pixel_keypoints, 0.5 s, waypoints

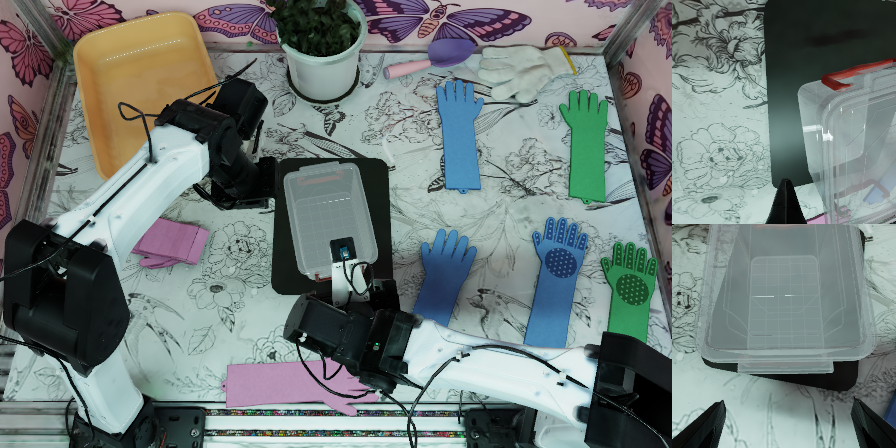R 15 106 791, -12 -29 95, 98 -18 7, 91. L -117 -36 833, 25 33 91, 97 -10 -22, 0. Camera 864, 1 -38 -93

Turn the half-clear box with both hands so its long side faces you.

R517636521471593518539575518 L403423513439468512428470511
